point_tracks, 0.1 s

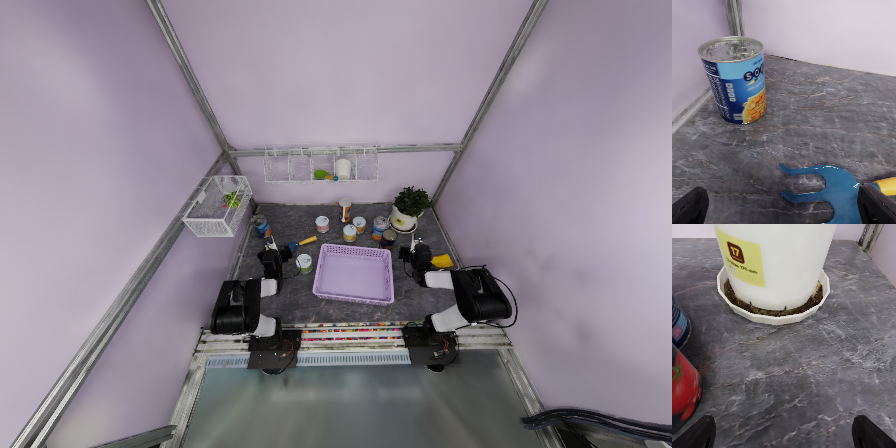R 378 120 947, 16 -37 91, 99 6 -14, 84. L -294 115 914, -27 -49 83, 95 -25 16, 89. Camera 877, -1 -63 -77
0: (416.7, 261.0, 0.837)
1: (400.4, 247.0, 0.955)
2: (421.9, 248.7, 0.940)
10: (275.5, 264.2, 0.814)
11: (286.6, 244.7, 0.922)
12: (264.1, 250.8, 0.905)

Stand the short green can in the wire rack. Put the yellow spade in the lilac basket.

0: (419.2, 257.0, 0.825)
1: (404.5, 244.9, 0.945)
2: (422.3, 249.5, 0.935)
10: (277.4, 266.0, 0.790)
11: (292.1, 249.1, 0.904)
12: (269.0, 252.4, 0.892)
